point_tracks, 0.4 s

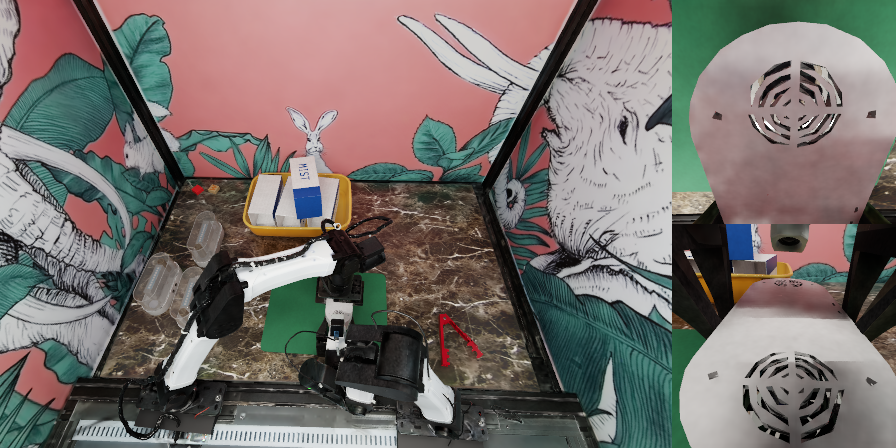R 7 256 854, 5 -69 72, 100 4 -4, 61. L 10 201 837, -1 61 79, 100 6 -4, 70. Camera 878, 0 -60 -80
0: (336.3, 365.4, 0.768)
1: (323.5, 319.3, 0.856)
2: (353.7, 320.7, 0.853)
10: (340.5, 279.3, 0.741)
11: (356.9, 302.2, 0.835)
12: (322.6, 299.8, 0.838)

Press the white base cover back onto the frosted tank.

0: (336.3, 365.4, 0.768)
1: (331.1, 319.7, 0.855)
2: (346.1, 320.4, 0.854)
10: (341.0, 281.9, 0.759)
11: (348.0, 304.3, 0.853)
12: (329.7, 302.8, 0.854)
